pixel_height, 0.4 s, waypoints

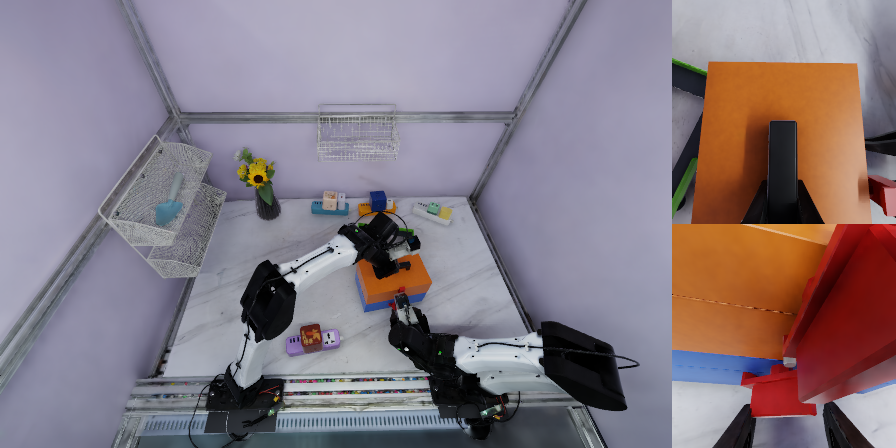R 204 822 339, -8 49 87, 95 -23 22, 48. L 178 721 431, 58 80 12, 21 0 -98, 16. Camera 874, 0 77 64, 100 0 0

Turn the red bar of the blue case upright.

R400309060496501539499 L394268153500500500484
